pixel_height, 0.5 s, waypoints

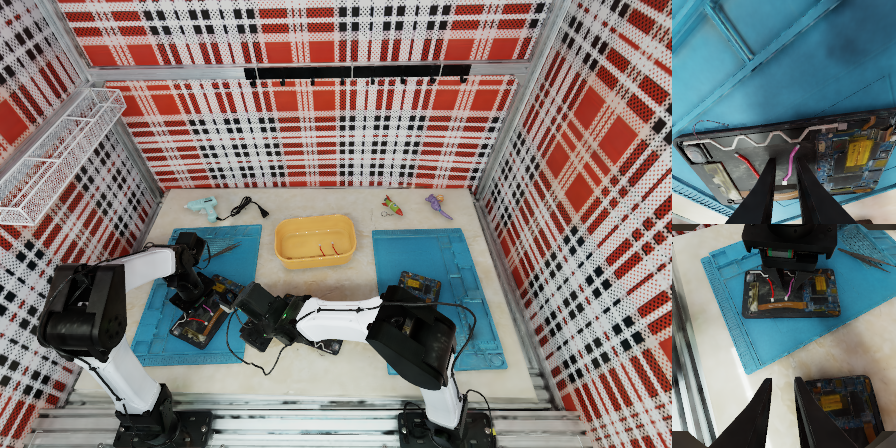R -220 791 343, -56 78 27, 43 -1 90, 23. L -379 854 431, -1 100 1, 54 -1 84, 20. Camera 873, -1 76 65, 100 2 0

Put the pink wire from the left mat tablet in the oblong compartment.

R251327083500500499499 L204307018501500500494
